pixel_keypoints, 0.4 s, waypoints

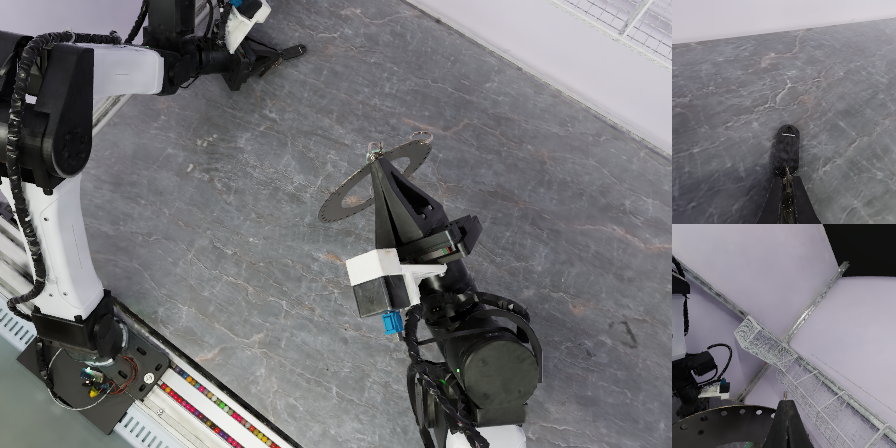R 41 -45 448, -47 -87 -14, 77 -33 -55, 2. L -113 -290 859, 78 -22 59, 49 80 -34, 6. Camera 769, 0 -27 -96

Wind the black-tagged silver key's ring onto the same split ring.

R605595500538430497554419503 L370250500437252500432240498
